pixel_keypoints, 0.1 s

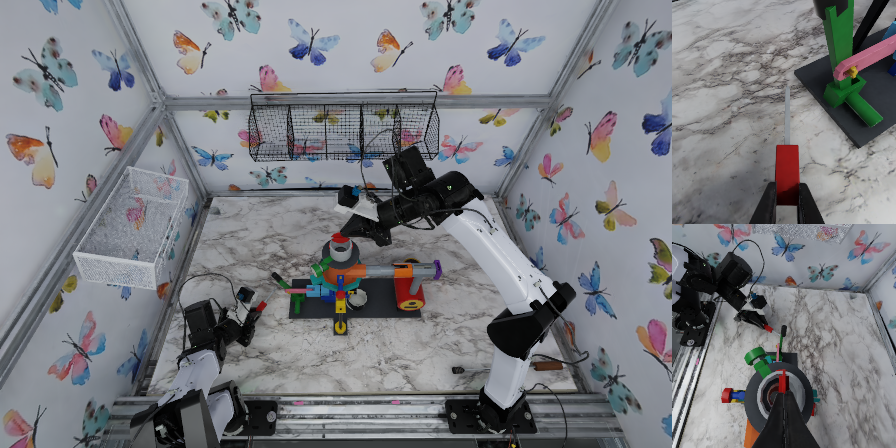R 23 18 677, -79 36 50, -2 -82 57, 2. L -225 249 872, 40 -18 90, 86 41 -30, 16. Camera 881, 0 -63 -77

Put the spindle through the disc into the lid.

R559481500511517503510508497 L387650493419613493413607484
